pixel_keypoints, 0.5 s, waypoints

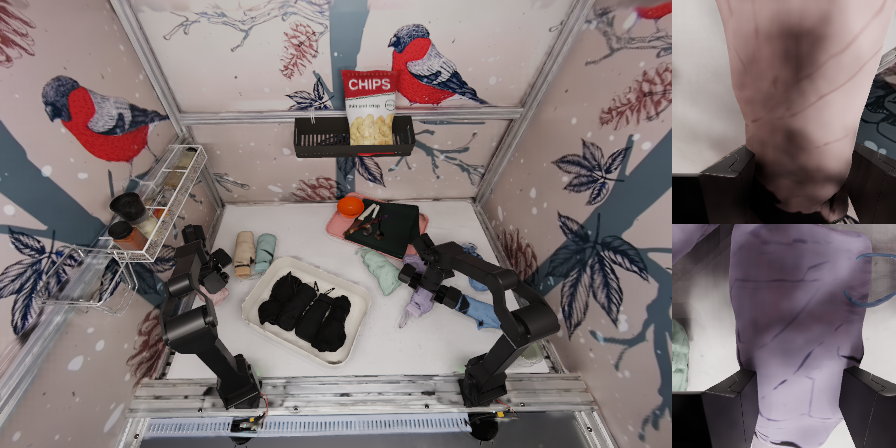R 288 236 900, 1 65 76, 82 43 -37, 38. L -443 183 896, -39 47 80, -60 53 -60, 38. Camera 875, -1 -65 -76

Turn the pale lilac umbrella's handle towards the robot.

R586603428572629424582629447 L374532497377566503377554482
